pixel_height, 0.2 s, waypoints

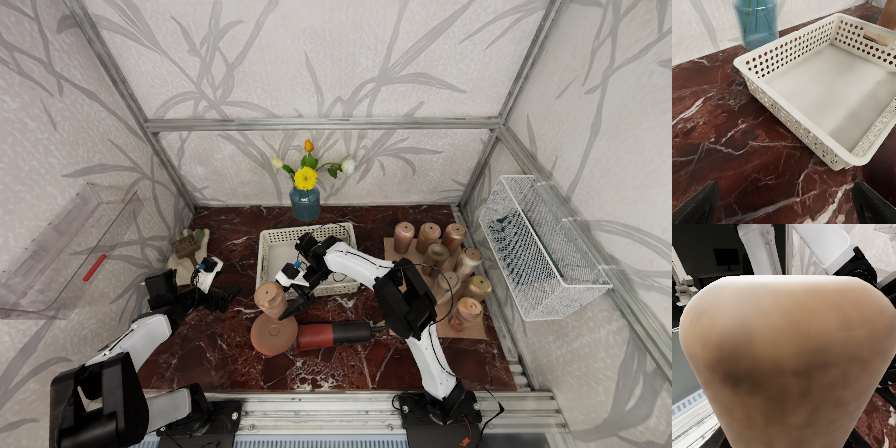R -158 673 294, -73 9 -68, -68 1 73, 57. L -334 751 408, 53 48 70, 80 -1 -59, 95. Camera 878, -1 76 65, 100 1 0

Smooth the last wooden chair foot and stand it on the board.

R277308200500500499459 L228282127500500500501
